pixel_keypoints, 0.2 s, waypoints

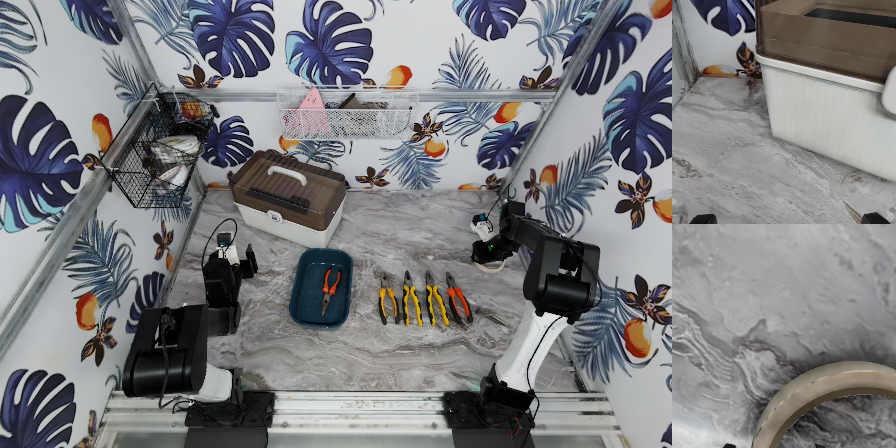R 459 107 1020, -7 39 92, 98 -16 15, 34. L -280 70 904, -9 -61 79, 100 -7 6, 63. Camera 882, 1 -63 -78

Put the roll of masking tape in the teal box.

R661534503632556501650550503 L395584499419535500386538500
